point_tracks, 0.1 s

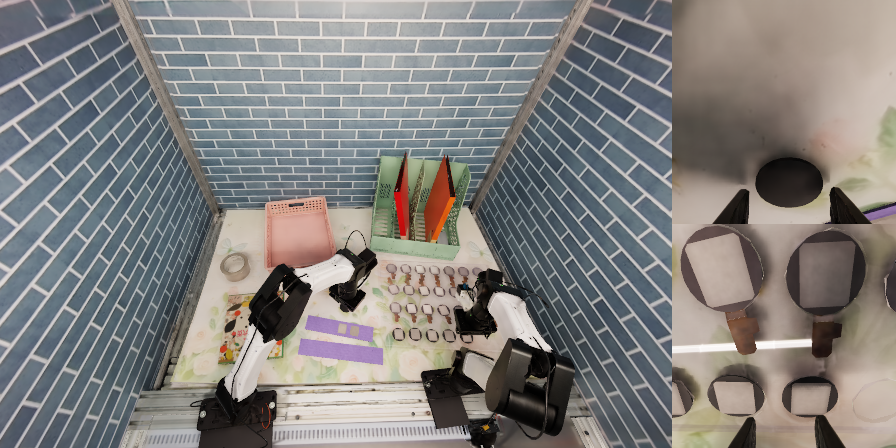R 398 329 842, 0 65 76, 100 0 0, 35. L 34 270 920, -2 67 74, 78 47 -40, 48. Camera 891, 1 -66 -75
0: (480.4, 315.4, 0.751)
1: (455.9, 330.6, 0.843)
2: (473.9, 330.6, 0.842)
10: (347.9, 286.2, 0.831)
11: (354.1, 310.1, 0.906)
12: (338.0, 298.3, 0.934)

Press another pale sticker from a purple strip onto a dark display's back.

0: (466.3, 314.1, 0.745)
1: (442.7, 329.9, 0.836)
2: (461.1, 331.2, 0.834)
10: (342.8, 285.6, 0.812)
11: (350.5, 310.1, 0.886)
12: (334.0, 298.4, 0.914)
